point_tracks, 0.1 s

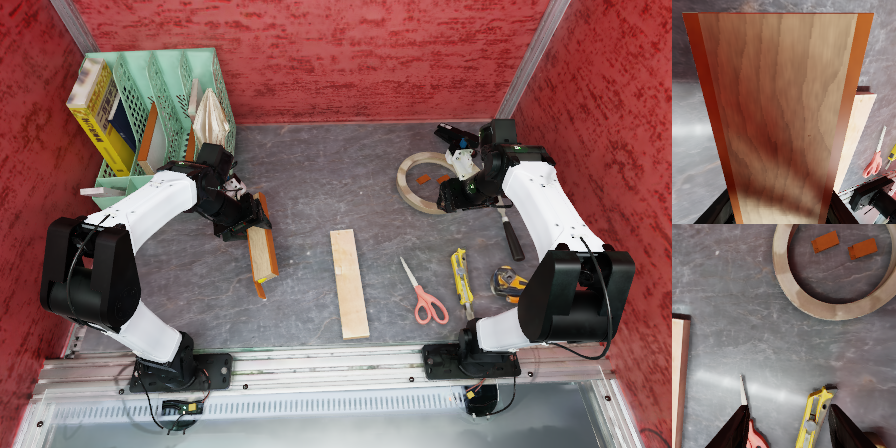R 261 -48 834, -20 21 96, 96 -14 23, 50. L -182 13 858, 44 40 81, 86 -43 -26, 52. Camera 848, 1 -53 -85
0: (483.1, 185.8, 0.719)
1: (438.2, 204.4, 0.826)
2: (466.0, 200.4, 0.842)
10: (221.5, 207.3, 0.761)
11: (270.0, 223.1, 0.849)
12: (244.8, 236.4, 0.867)

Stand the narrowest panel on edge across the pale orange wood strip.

0: (469.1, 188.4, 0.703)
1: (421.3, 208.6, 0.802)
2: (448.1, 203.7, 0.826)
10: (224.5, 207.2, 0.753)
11: (270.6, 218.7, 0.844)
12: (261.1, 225.9, 0.855)
